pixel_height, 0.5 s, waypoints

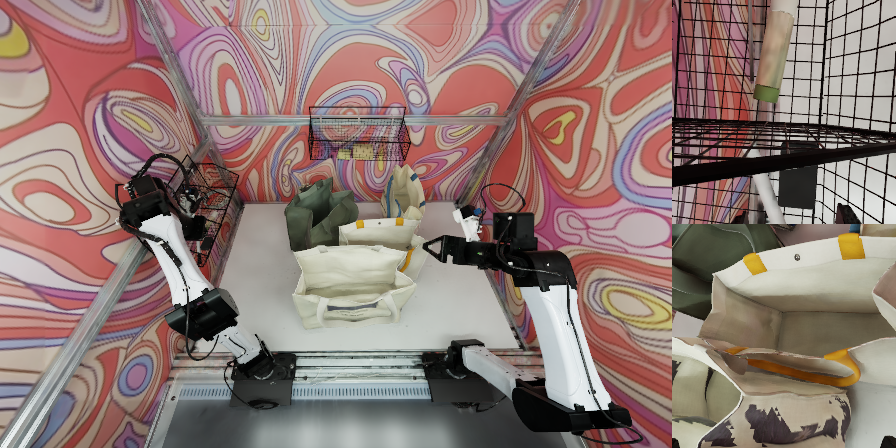R 275 545 359, -54 62 57, 83 50 25, 92. L -425 564 429, -16 89 42, 99 15 6, 37. Camera 893, -1 77 63, 100 1 0

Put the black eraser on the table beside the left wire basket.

L201236308493514496499
